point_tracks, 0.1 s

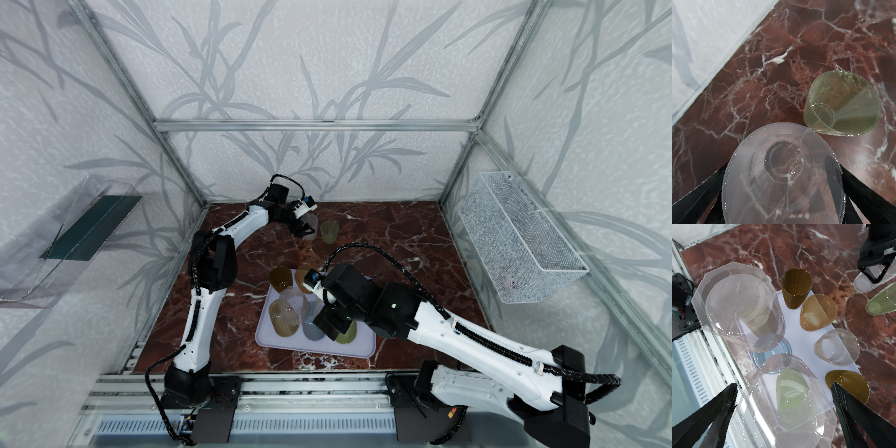R -21 209 593, -50 27 82, 52 -66 54, 94. L -115 0 944, 62 23 75, 45 69 -57, 83. Camera 799, 0 -64 -77
0: (354.3, 306.2, 0.494)
1: (315.3, 324.9, 0.563)
2: (339.4, 287.2, 0.624)
10: (285.0, 216.7, 0.854)
11: (312.8, 232.9, 0.915)
12: (303.4, 215.7, 0.973)

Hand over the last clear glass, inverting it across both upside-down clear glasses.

0: (365.5, 305.0, 0.464)
1: (322.5, 325.3, 0.531)
2: (347.3, 285.4, 0.594)
10: (281.2, 212.4, 0.830)
11: (310.3, 227.2, 0.893)
12: (301.6, 212.6, 0.945)
